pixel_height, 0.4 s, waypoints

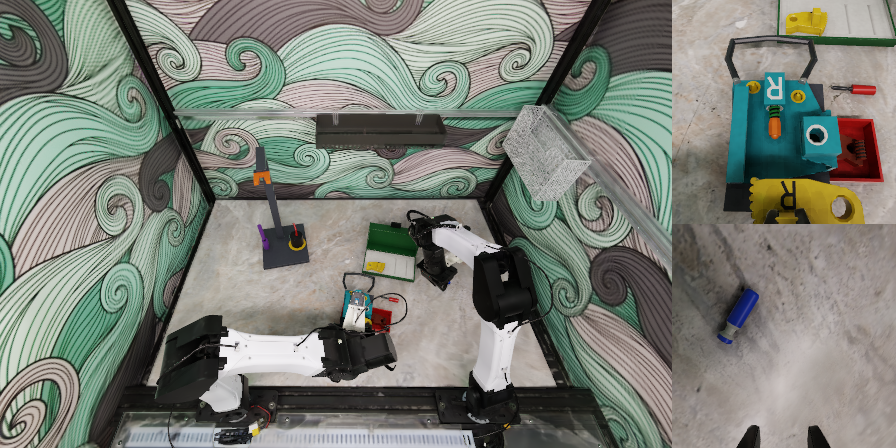R 318 818 437, 33 93 -17, 52 -33 -79, 26. L 49 756 296, 17 66 73, 98 -3 -19, 10. Camera 879, 0 77 64, 100 0 0

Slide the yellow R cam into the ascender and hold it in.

R439279064527533476501 L354324090499498504490
